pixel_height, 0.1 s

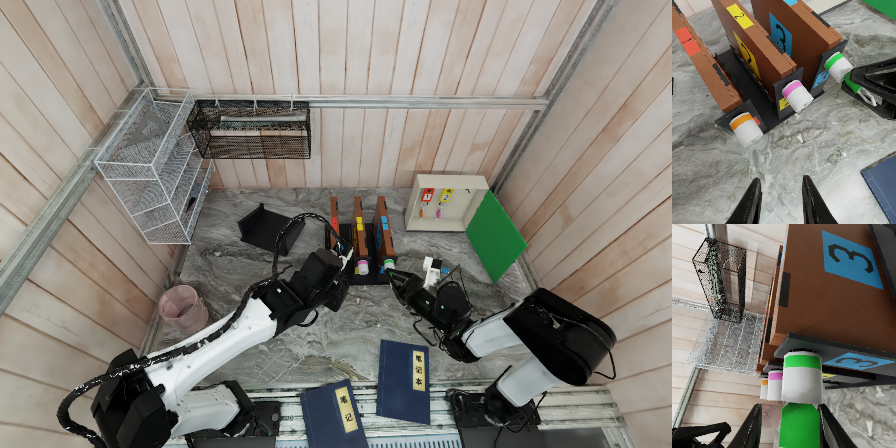R 157 741 415, -65 11 75, 27 96 9, 40. L 14 686 369, 39 70 60, 84 0 -54, 28. Camera 878, 1 78 62, 100 -1 0

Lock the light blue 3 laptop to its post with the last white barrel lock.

R391278130497500499501 L337281192500500500501
